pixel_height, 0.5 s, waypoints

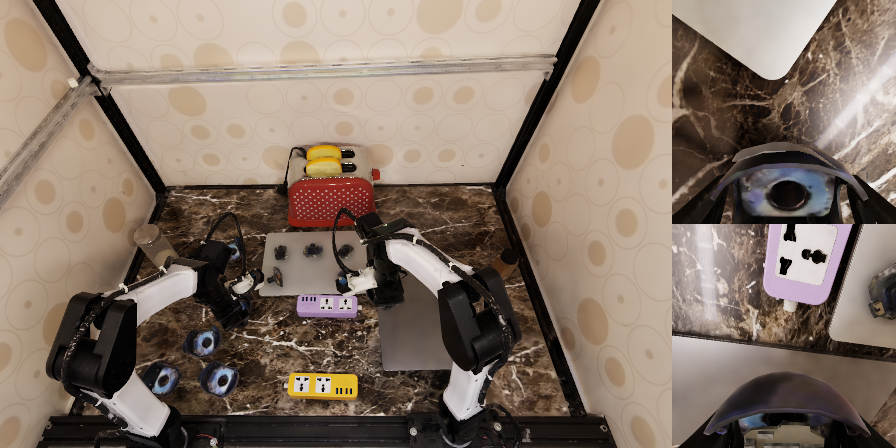R 91 821 409, 0 100 -1, -14 1 99, 72. L -297 882 396, 13 99 9, 59 -1 -81, 87. Camera 903, -3 79 61, 100 3 0

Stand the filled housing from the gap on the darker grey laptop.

R406280084501504500489 L235311021500500500499
